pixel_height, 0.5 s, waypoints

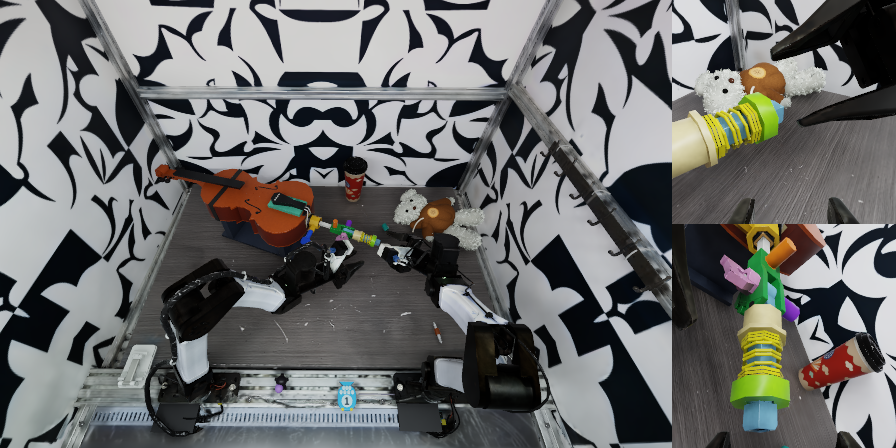R 156 713 486, -69 26 67, 31 -74 60, 50. L 70 741 447, 86 12 50, 50 1 -87, 35. Camera 897, 1 79 61, 100 -1 0

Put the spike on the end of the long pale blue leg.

R402258133438532508481 L356259156500500500501
